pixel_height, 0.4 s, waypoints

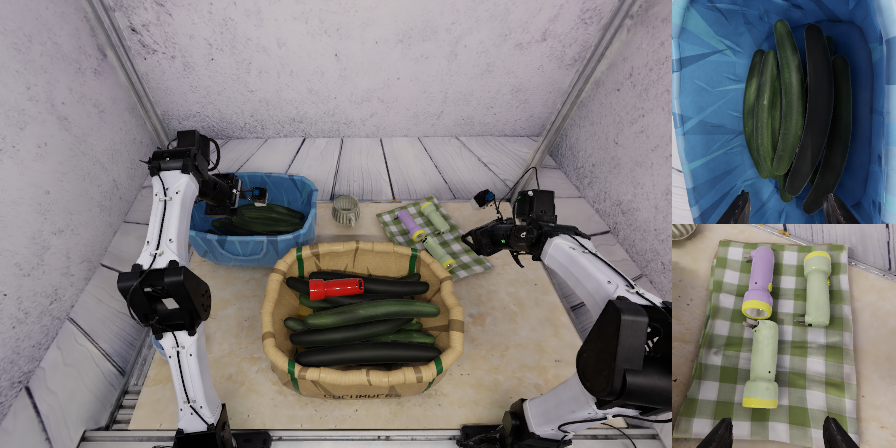R 360 629 515, -28 71 64, 90 -2 42, 48. L -250 562 563, 28 86 43, -8 47 -88, 39. Camera 803, 0 75 66, 100 1 0

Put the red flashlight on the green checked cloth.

R474235174500500500500 L237203262501498503501
